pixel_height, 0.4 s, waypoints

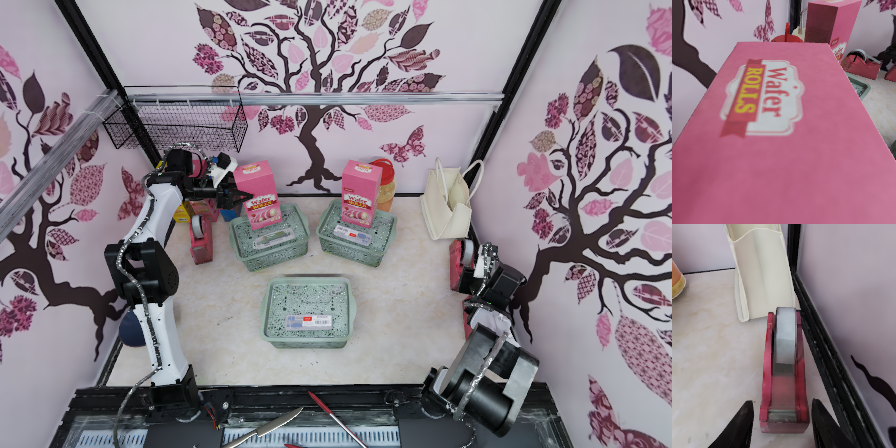R 403 765 454, 18 50 85, 98 -1 -20, 42. L -270 625 650, 86 36 37, 39 2 -92, 61. Camera 891, 0 77 64, 100 0 0

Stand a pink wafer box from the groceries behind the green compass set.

R473270125500500500499 L247192254498502498459
